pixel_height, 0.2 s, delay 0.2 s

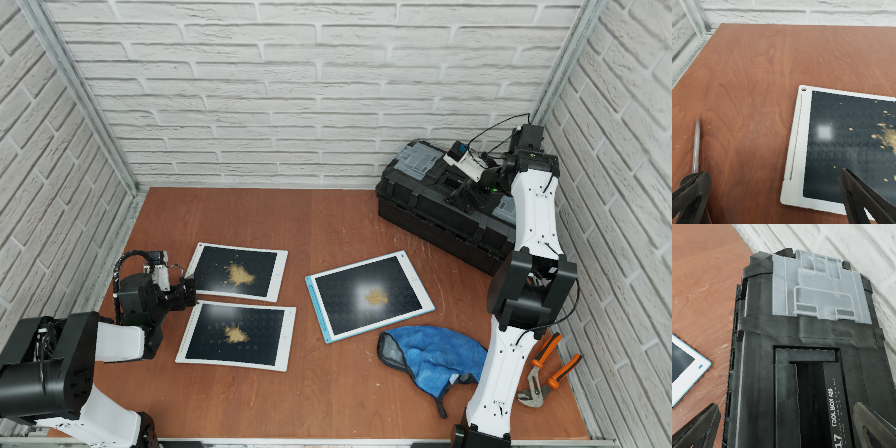R 300 665 668, -43 70 57, 59 -27 77, 93. L -396 829 501, -9 48 87, 100 4 8, 93. Camera 885, 1 77 63, 100 -1 0

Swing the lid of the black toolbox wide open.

R458188214497497503500
